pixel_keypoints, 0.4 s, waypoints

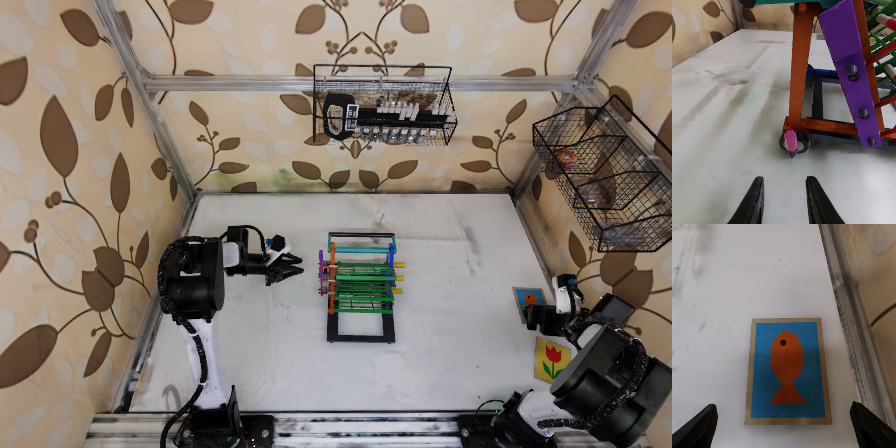R 540 226 901, 5 -8 100, 100 7 -4, 93. L -106 117 978, 95 8 31, 15 75 -64, 29. Camera 898, 0 -63 -77

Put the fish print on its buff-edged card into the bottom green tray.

R737656501686629501729633501 L418561499462576495461551501
